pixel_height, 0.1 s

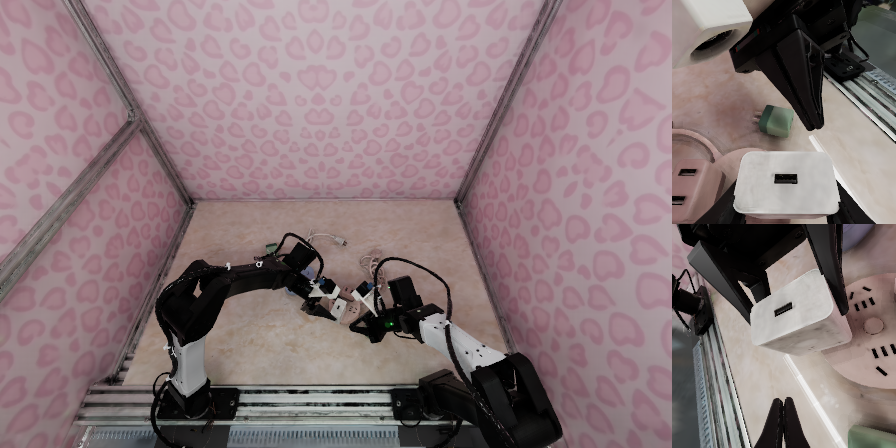R 45 809 291, -82 58 5, 45 58 68, 0. L -5 805 342, 81 43 -40, -43 -2 -90, 54. Camera 891, -1 77 64, 100 1 0

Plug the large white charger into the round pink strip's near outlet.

L337309087500500500459
